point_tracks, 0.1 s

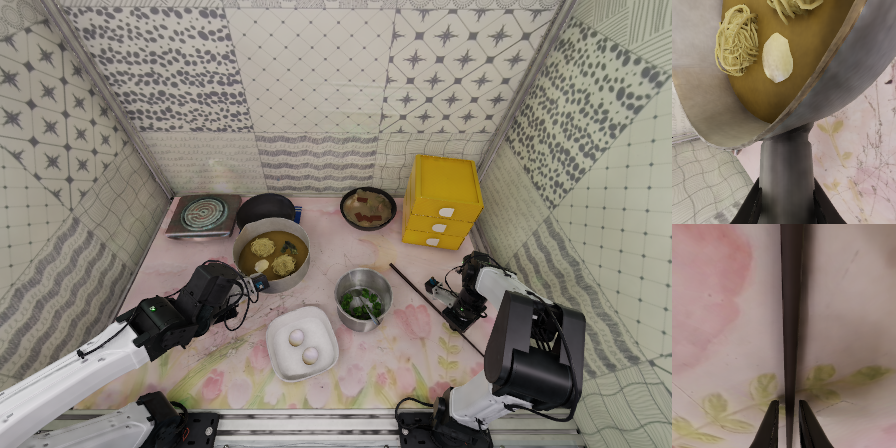R 330 279 784, 4 69 72, 80 -46 40, 16. L -264 151 690, -7 -12 99, 32 94 13, 30. Camera 800, 1 -63 -78
0: (468.4, 303.6, 0.698)
1: (451.4, 328.8, 0.777)
2: (459.6, 321.1, 0.791)
10: (208.7, 306.4, 0.571)
11: (231.0, 295.7, 0.693)
12: (223.4, 276.9, 0.686)

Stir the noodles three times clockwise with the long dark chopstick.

0: (468.3, 303.6, 0.698)
1: (450.4, 329.7, 0.776)
2: (460.5, 320.2, 0.793)
10: (214.2, 283.0, 0.555)
11: (227.9, 264.6, 0.673)
12: (222.8, 258.0, 0.667)
